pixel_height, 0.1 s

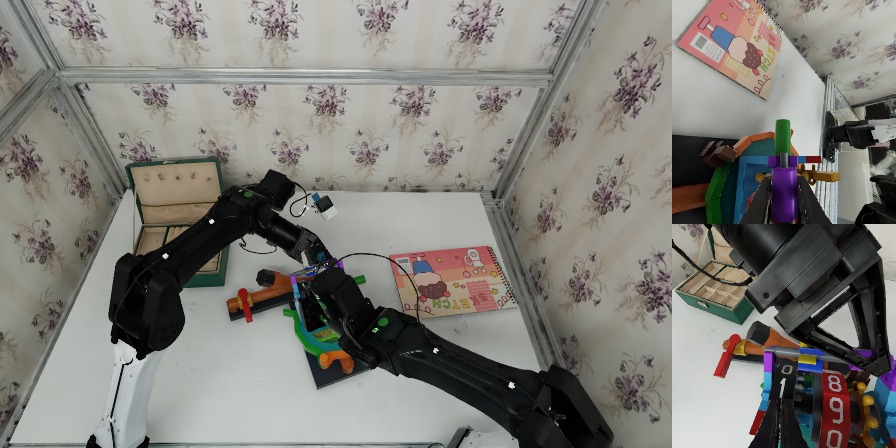R -43 682 406, -47 55 70, 87 12 49, 0. L -5 689 484, 83 51 -23, 25 -70 -67, 17. Camera 867, 1 76 65, 100 -2 0

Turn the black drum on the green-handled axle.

R309289185498500499500 L329261178500500500483
